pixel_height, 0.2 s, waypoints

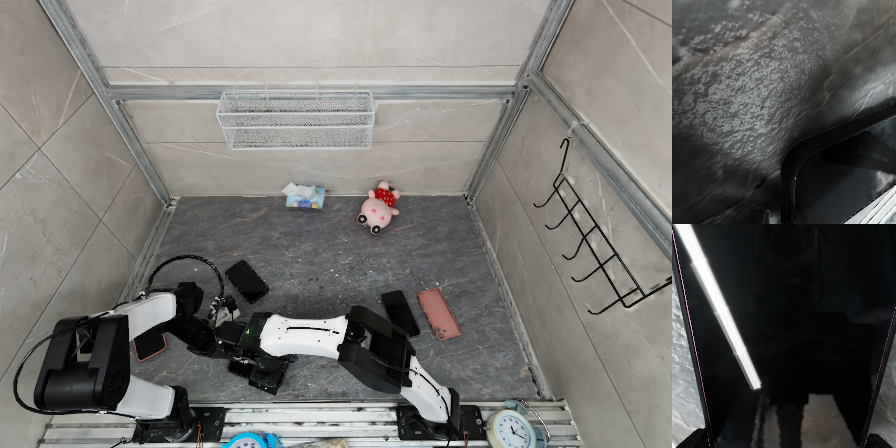R -148 864 229, 1 100 -1, 31 1 95, 72. L -284 872 272, 52 84 -19, 80 -55 -26, 12. Camera 888, 0 77 64, 100 0 0

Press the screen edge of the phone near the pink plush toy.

R283375005498500493499 L226353025500498501499
